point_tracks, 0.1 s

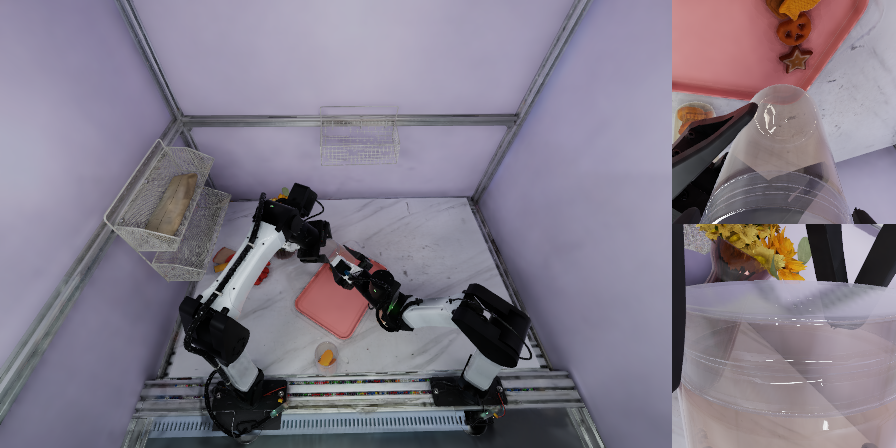R 11 99 836, -63 -60 50, 66 -75 -6, 64. L -27 72 784, 47 39 79, 11 -92 39, 66. Camera 899, 0 -63 -78
0: (366.5, 284.5, 0.776)
1: (330.4, 266.7, 0.839)
2: (348.7, 246.3, 0.834)
10: (302.6, 234.1, 0.689)
11: (328.4, 235.2, 0.801)
12: (324.8, 263.9, 0.768)

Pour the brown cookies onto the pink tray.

0: (366.8, 283.7, 0.776)
1: (331.7, 264.5, 0.836)
2: (347.3, 247.0, 0.832)
10: (302.8, 234.5, 0.688)
11: (328.3, 237.9, 0.797)
12: (325.1, 261.5, 0.770)
